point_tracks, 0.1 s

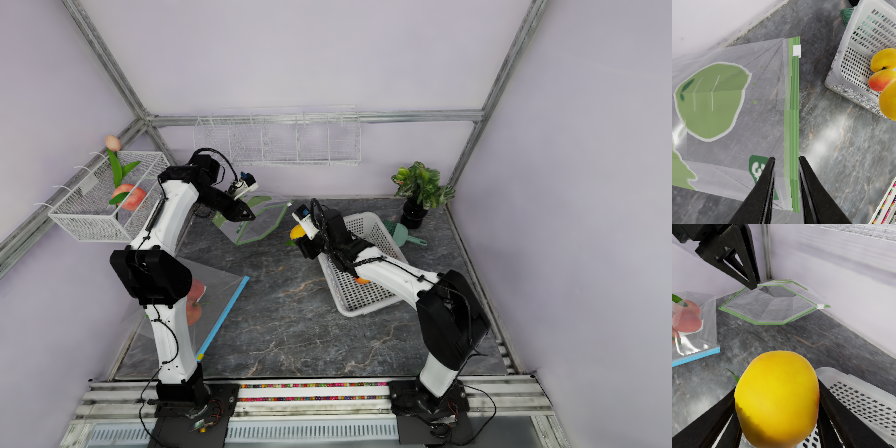R -103 36 751, -65 -14 74, 66 -59 47, 62. L -286 -28 794, 47 35 81, 69 43 -58, 21. Camera 791, 0 -64 -77
0: (327.3, 243.1, 0.662)
1: (293.4, 243.8, 0.732)
2: (312.4, 227.6, 0.770)
10: (217.4, 200.1, 0.696)
11: (252.2, 218.2, 0.782)
12: (246.2, 213.1, 0.806)

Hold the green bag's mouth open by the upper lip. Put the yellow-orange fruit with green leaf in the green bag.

0: (308.5, 243.1, 0.663)
1: (273.7, 233.7, 0.719)
2: (293.6, 219.7, 0.754)
10: (213.7, 195.1, 0.689)
11: (250.5, 212.7, 0.771)
12: (245.4, 209.1, 0.794)
